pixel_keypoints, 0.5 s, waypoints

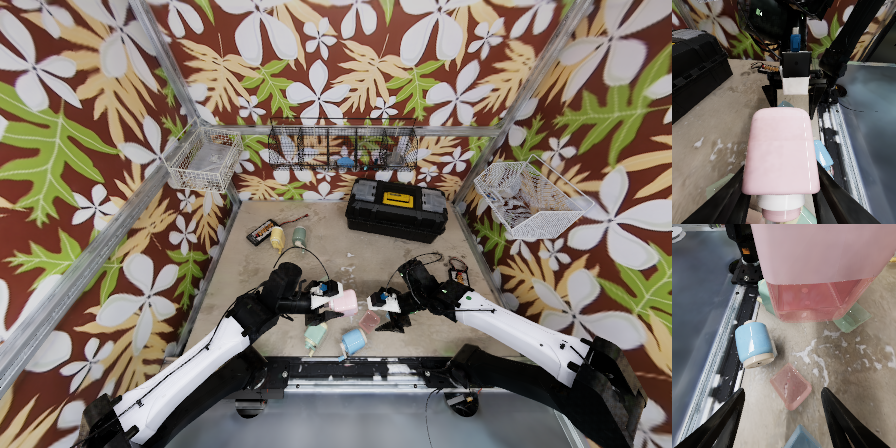R 124 282 647, -72 52 46, -10 -73 67, 77. L 5 226 592, 87 21 45, 13 77 -62, 54. Camera 795, 0 -63 -78

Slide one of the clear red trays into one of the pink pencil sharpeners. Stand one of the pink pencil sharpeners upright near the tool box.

R567584593556643576534602555 L463587647496572698490561644
